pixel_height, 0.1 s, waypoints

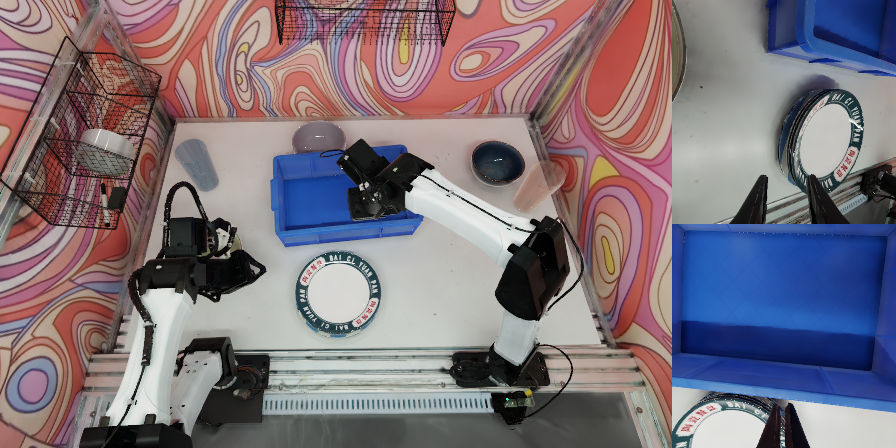R 57 736 440, -14 93 35, 98 8 17, 3. L -181 759 296, 48 80 35, 82 -56 15, 28. Camera 896, -1 88 48, 100 1 0

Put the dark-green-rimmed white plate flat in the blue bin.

R371236143484496502499 L266290131487510485499
